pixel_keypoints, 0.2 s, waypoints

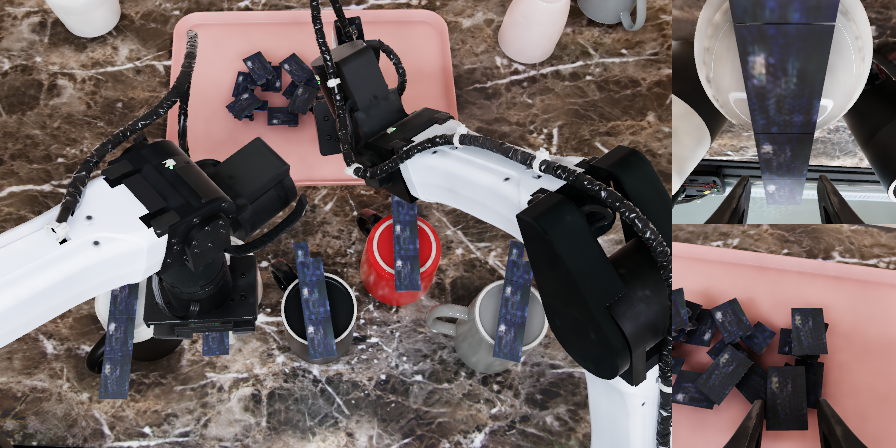R 15 -149 859, -14 -37 92, 98 -18 8, 39. L -123 104 695, -1 53 85, 100 -5 4, 47. Camera 787, 2 -38 -93

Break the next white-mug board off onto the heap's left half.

R542353418495321427548309428 L361523512415609510345615510
